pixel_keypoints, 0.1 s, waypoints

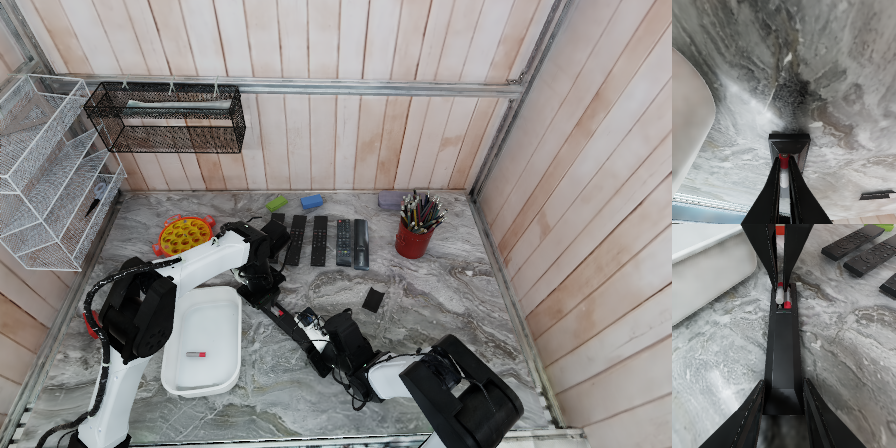R -60 277 885, -59 1 81, 66 -56 49, 40. L -167 202 931, 8 72 69, 67 -56 49, 9. Camera 879, 3 -64 -77

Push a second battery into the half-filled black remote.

R505695500468686503481664497 L422576500440613504427630497
